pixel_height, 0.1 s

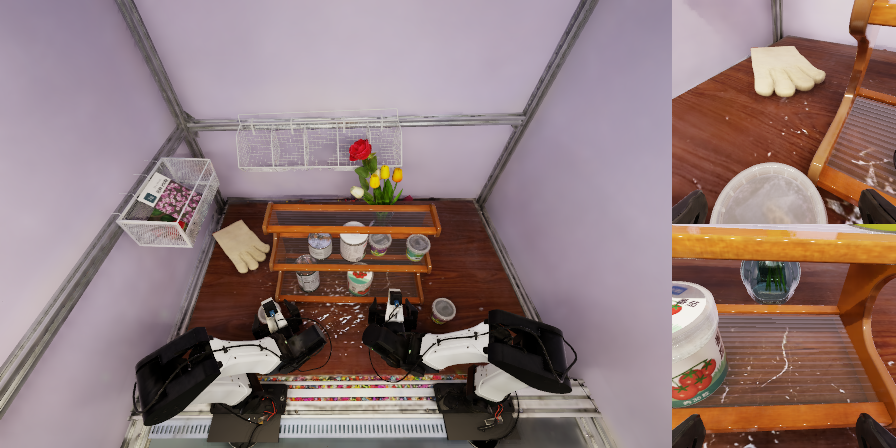R 160 809 365, 8 31 95, 100 -4 -7, 92. L -204 813 341, -47 26 84, 87 0 49, 90. Camera 891, -1 77 64, 100 1 0

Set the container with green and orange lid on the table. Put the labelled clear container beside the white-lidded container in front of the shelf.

R372300085499481504501 L277305113501506501501
